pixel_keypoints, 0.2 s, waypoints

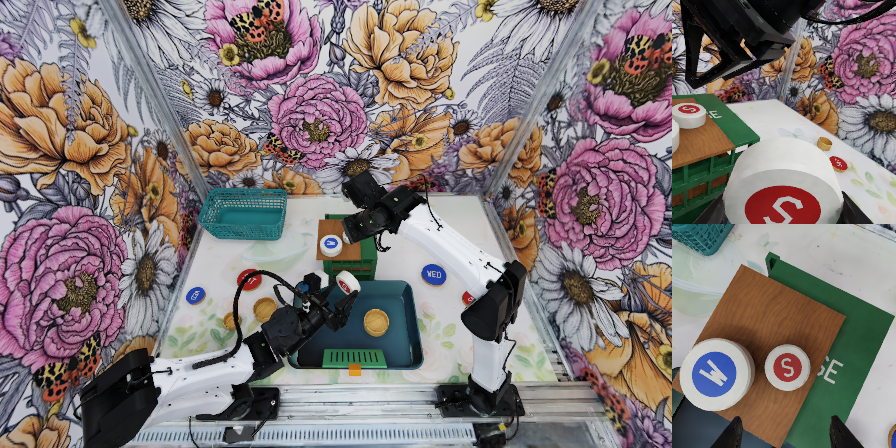R 54 15 807, -23 19 95, 89 -35 29, 51. L 20 157 723, 71 -55 44, 68 36 -64, 63. Camera 886, -2 -64 -77

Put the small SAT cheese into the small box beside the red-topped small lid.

R534497509509517510530504506 L471647500518607505498586495
